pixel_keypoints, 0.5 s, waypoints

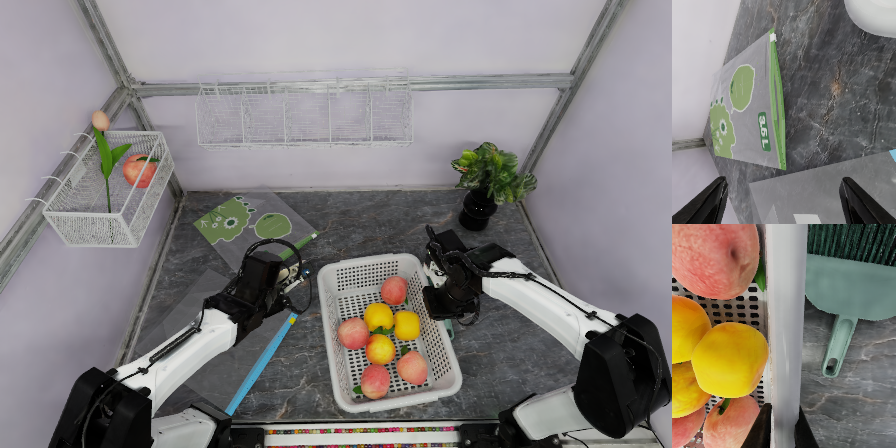R 229 207 827, -12 57 81, 98 -5 19, 16. L -153 134 859, 1 -13 99, 43 89 11, 76. Camera 875, -1 -64 -77

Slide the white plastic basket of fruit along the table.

R619601500592635501605633499 L427608503444600505426555497
